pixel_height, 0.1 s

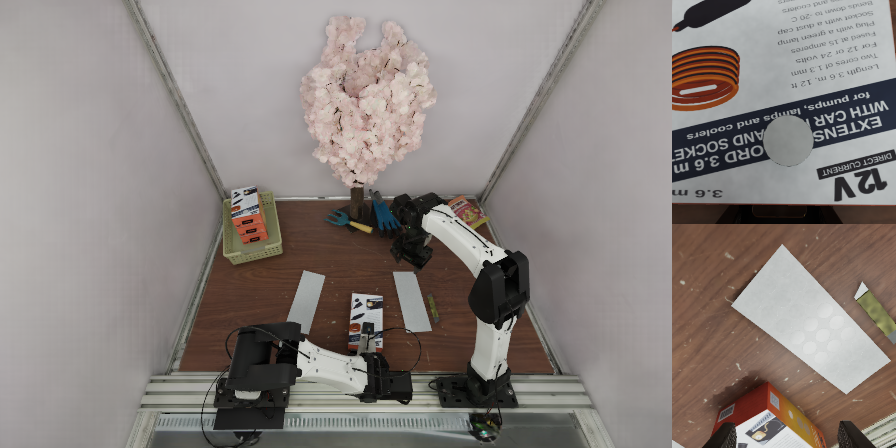R 208 736 441, 2 100 -7, 74 -6 -67, 59. L 67 858 212, 6 81 58, 99 1 -11, 39. Camera 887, -2 77 64, 100 2 0

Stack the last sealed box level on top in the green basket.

R408265151500500500501 L365354035500500500497
